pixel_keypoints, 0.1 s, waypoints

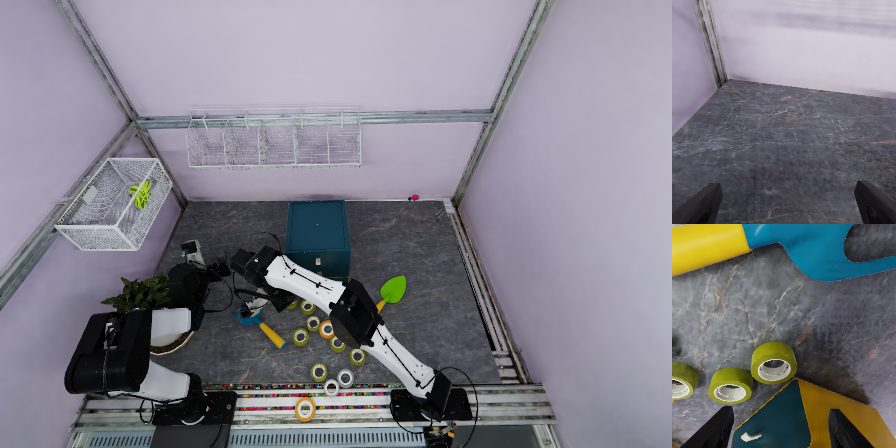R -162 216 889, 7 46 89, -61 -68 40, 68. L -402 102 920, -11 -56 82, 99 -16 2, 92. Camera 899, -1 -64 -77

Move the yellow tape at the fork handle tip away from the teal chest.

R438588523457624514441588522 L364589500
